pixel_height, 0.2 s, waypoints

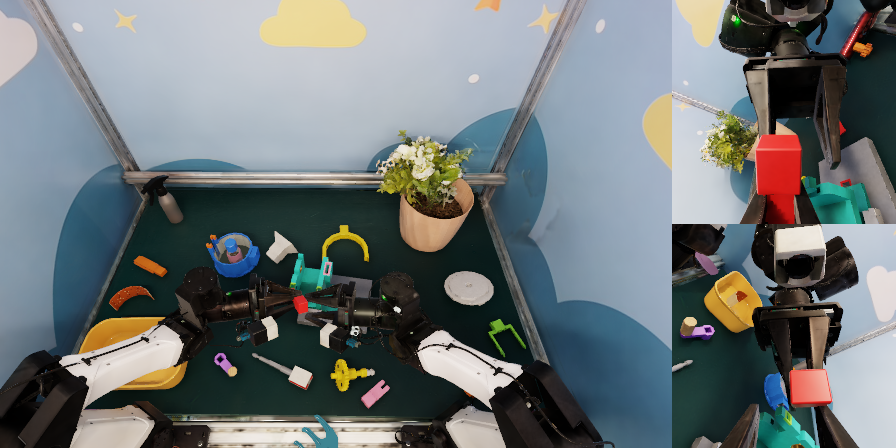R -47 680 334, -98 10 14, 0 -84 54, 43. L -82 673 349, 99 6 15, 2 87 -49, 17. Camera 898, 0 77 63, 100 0 0

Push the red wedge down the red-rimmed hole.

R312306228502498502501 L296300223499501501483
